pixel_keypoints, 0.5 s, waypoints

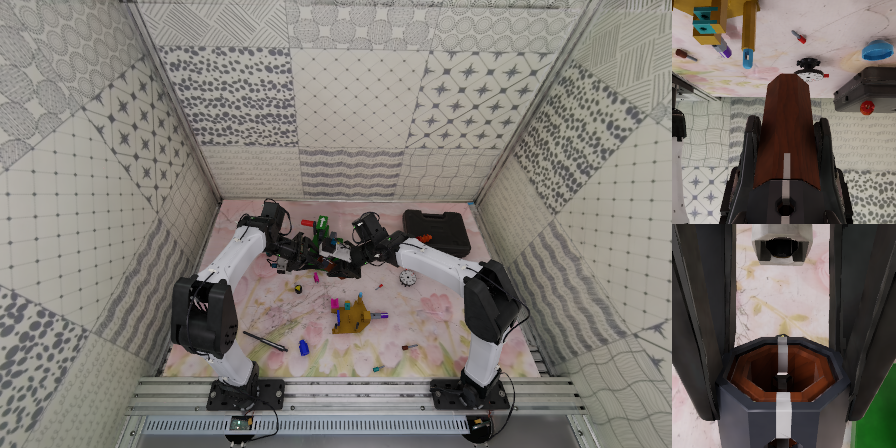R -14 136 834, -77 40 49, 0 -77 64, 32. L -49 107 799, 82 37 44, 0 -76 65, 34. Camera 888, 2 -64 -77

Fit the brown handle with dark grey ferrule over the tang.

R527545499495569511496561487 L448534502485550489484559516
